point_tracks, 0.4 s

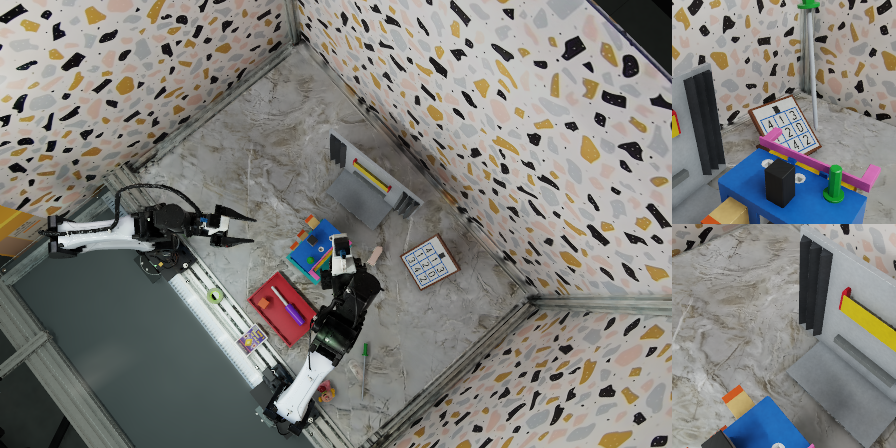R 6 57 1104, -13 -74 66, 99 -12 6, 11. L -216 16 1185, 99 12 4, -11 98 -16, 47. Camera 1508, 0 -16 -99
0: (346.1, 291.3, 1.025)
1: (332.2, 249.3, 1.103)
2: (345.2, 247.7, 1.105)
10: (202.1, 224.8, 1.180)
11: (248.3, 243.6, 1.180)
12: (252.0, 217.3, 1.191)

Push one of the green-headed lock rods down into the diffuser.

0: (338.2, 274.2, 1.035)
1: (328.2, 230.7, 1.106)
2: (336.7, 229.6, 1.107)
10: (202.1, 224.8, 1.180)
11: (248.2, 243.7, 1.180)
12: (252.0, 217.1, 1.191)
